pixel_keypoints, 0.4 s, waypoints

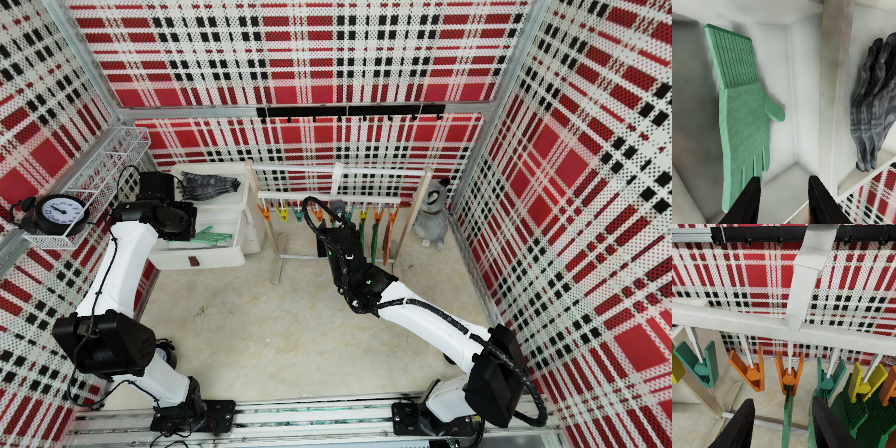R -7 -4 742, -15 -62 77, 99 -11 11, 41. L -411 -2 821, -8 7 99, 5 -100 8, 32. Camera 885, 0 -67 -75

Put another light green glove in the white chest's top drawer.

R505546500485500499511496500 L324503389346476397345510412
